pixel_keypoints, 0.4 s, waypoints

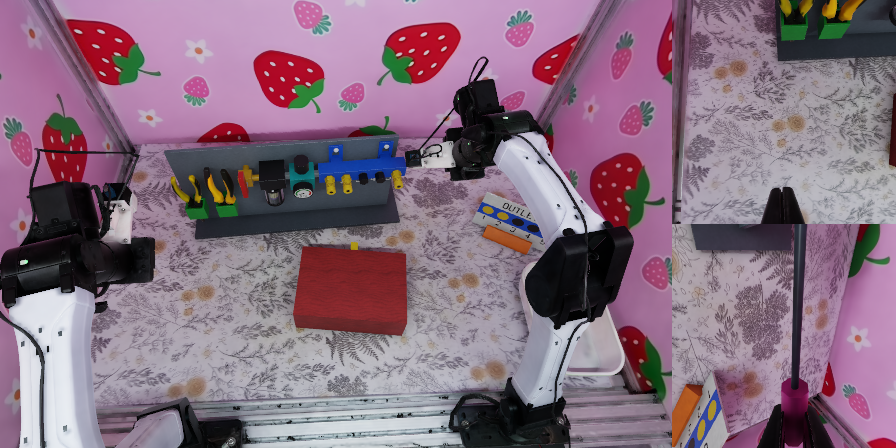R 249 -135 885, -2 3 100, -10 -100 2, 14. L -326 60 687, -4 6 100, 100 -4 4, 0. Camera 874, 1 -55 -84

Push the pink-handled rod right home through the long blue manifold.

R617393505599419504597400504 L268557500312553500300554500
